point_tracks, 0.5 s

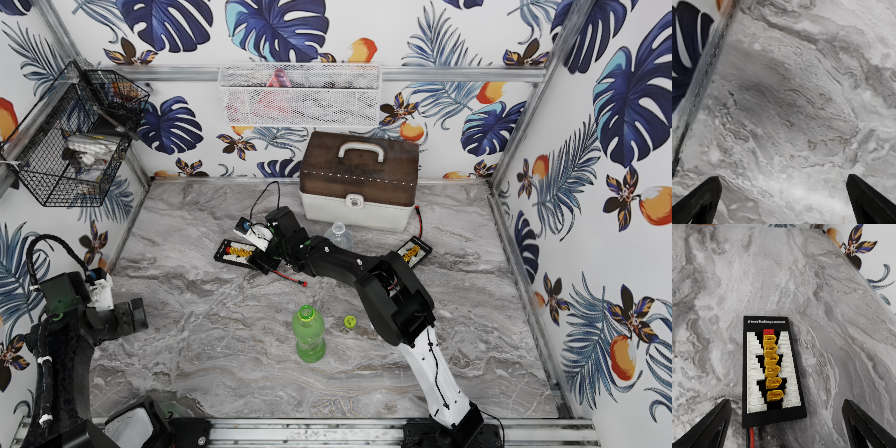R -208 57 973, -69 0 73, 40 -84 38, 83. L -476 216 816, -17 19 97, 94 -26 22, 92. Camera 885, 0 -62 -78
0: (283.7, 247.9, 0.885)
1: (247.5, 262.9, 0.953)
2: (266.2, 229.4, 0.992)
10: (95.5, 326.2, 0.700)
11: (147.2, 313.7, 0.828)
12: (93.0, 330.0, 0.804)

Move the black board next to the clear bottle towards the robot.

0: (297.8, 218.1, 0.766)
1: (263.7, 222.9, 0.863)
2: (303.4, 197.6, 0.888)
10: (95.5, 326.3, 0.700)
11: (147.3, 313.8, 0.828)
12: (93.1, 330.1, 0.804)
